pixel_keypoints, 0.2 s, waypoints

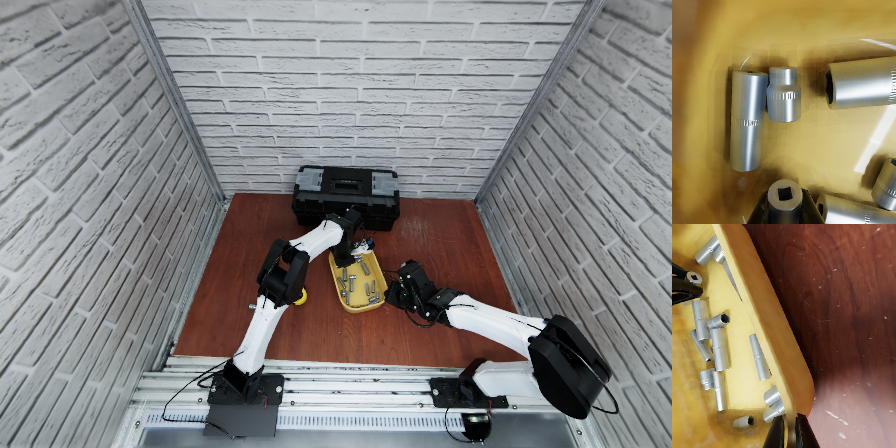R 170 227 874, -37 13 92, 85 45 28, 7. L 30 144 998, 10 57 82, 29 77 -57, 16. Camera 891, 1 -63 -78

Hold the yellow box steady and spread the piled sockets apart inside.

R575611501550604502554607499 L505534500509561505508554496
